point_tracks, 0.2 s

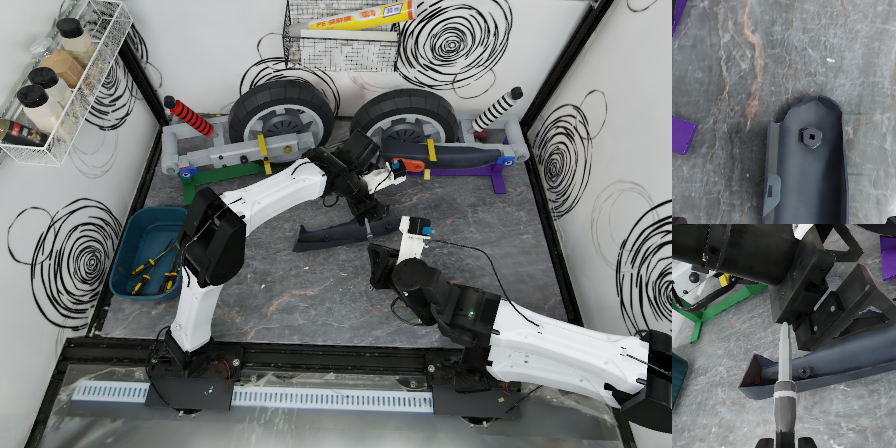R 81 52 755, -44 -49 75, 81 12 57, 10. L 90 -54 901, 49 23 84, 32 85 -42, 87. Camera 886, 0 -49 -87
0: (411.1, 286.6, 0.666)
1: (370.4, 249.3, 0.747)
2: (381.4, 250.5, 0.764)
10: (350.8, 185.7, 0.800)
11: (381.6, 220.2, 0.879)
12: (365.5, 183.7, 0.924)

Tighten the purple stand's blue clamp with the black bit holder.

0: (394.3, 292.4, 0.654)
1: (359.4, 251.8, 0.738)
2: (367.6, 252.4, 0.749)
10: (347.0, 196.0, 0.819)
11: (371.8, 234.4, 0.896)
12: (357.5, 198.5, 0.946)
